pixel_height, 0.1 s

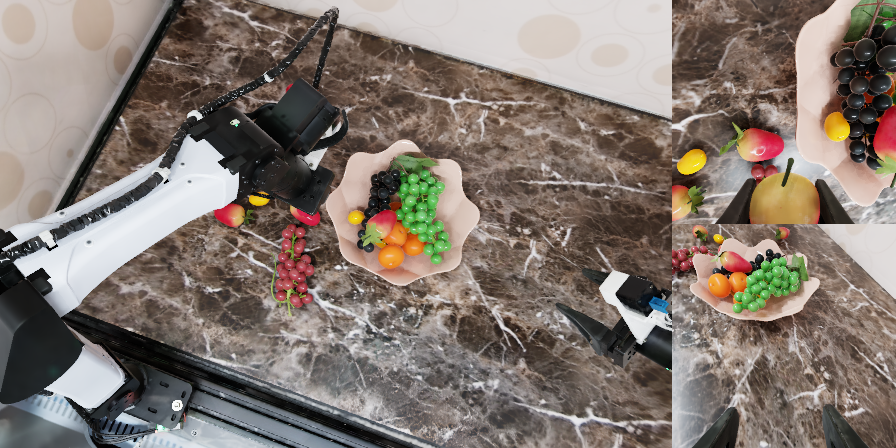R 338 597 77, -58 53 61, 65 -14 74, 57. L -36 629 240, 26 95 16, 86 -15 -49, 38. Camera 748, 0 96 28, 100 0 0

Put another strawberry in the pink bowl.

R579293151500500500499 L338188107502498499497
